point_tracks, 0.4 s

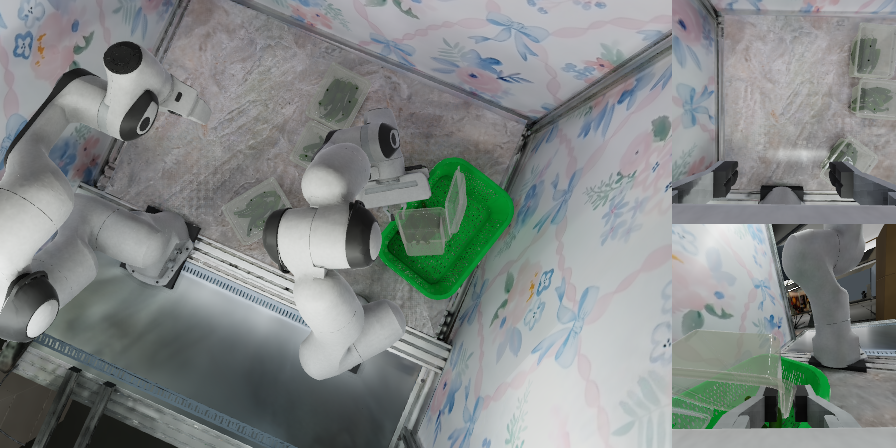R 165 -21 1269, 20 96 19, -96 15 23, 13. L -386 -280 1133, 1 8 100, 92 39 -4, 78. Camera 1425, -1 -6 -100
0: (388.9, 172.8, 1.246)
1: (402.6, 215.3, 1.266)
2: (390.7, 217.1, 1.273)
10: (157.6, 90.3, 1.013)
11: (195.2, 116.3, 1.131)
12: (158.5, 101.0, 1.134)

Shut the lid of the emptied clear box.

0: (392.2, 168.9, 1.257)
1: (405.7, 211.2, 1.269)
2: (398.4, 212.8, 1.273)
